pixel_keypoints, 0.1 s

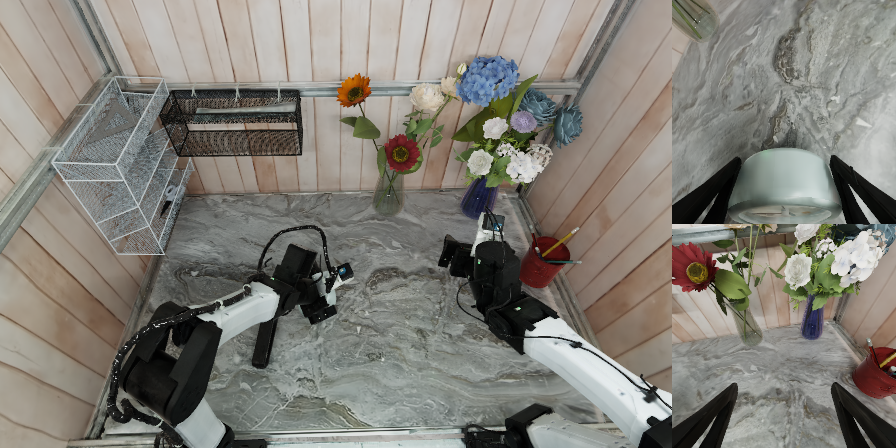R 295 41 814, 9 -51 85, 99 14 -2, 94. L -25 169 917, 45 17 88, 39 84 -37, 92. Camera 883, -1 -64 -77

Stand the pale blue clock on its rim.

R646579500 L466597482506607489482559477
